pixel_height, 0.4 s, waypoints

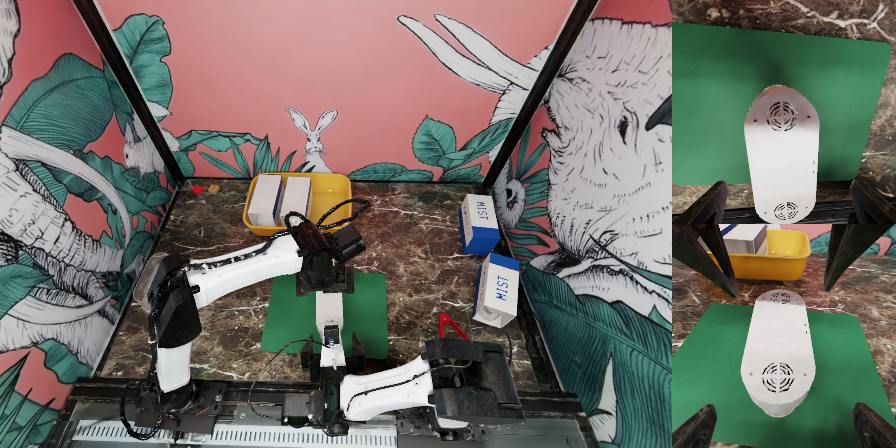R -10 772 241, -4 41 91, 100 0 4, 95. L -21 736 355, 10 99 13, 99 -10 1, 91. Camera 878, 0 80 60, 100 0 0

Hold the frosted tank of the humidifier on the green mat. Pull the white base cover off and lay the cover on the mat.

R332339107 L328297143490498503499
